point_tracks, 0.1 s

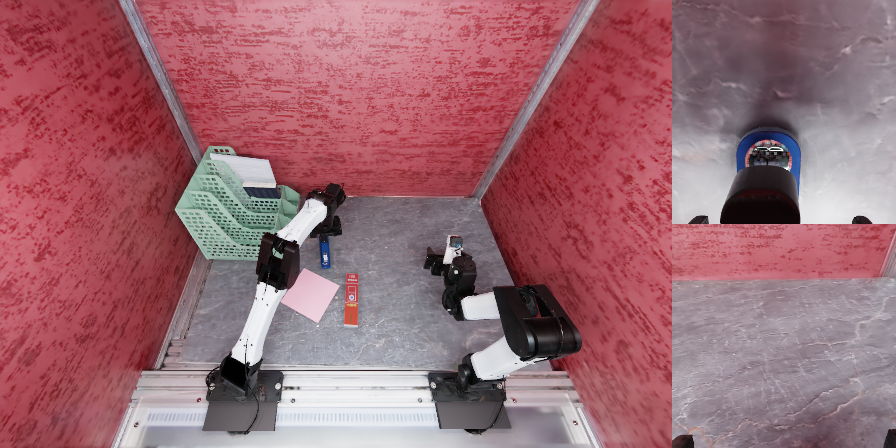R 371 95 932, 11 -55 83, 99 6 -10, 88. L -40 40 1040, -2 44 90, 99 -9 6, 63. Camera 890, 1 -63 -78
0: (451.9, 276.4, 0.833)
1: (427.4, 250.5, 0.937)
2: (459.8, 252.6, 0.927)
10: (325.0, 220.5, 0.932)
11: (336.4, 233.5, 1.043)
12: (314.9, 235.5, 1.038)

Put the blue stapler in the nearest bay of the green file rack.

10: (323.4, 220.2, 0.937)
11: (334.8, 233.0, 1.048)
12: (313.7, 235.0, 1.043)
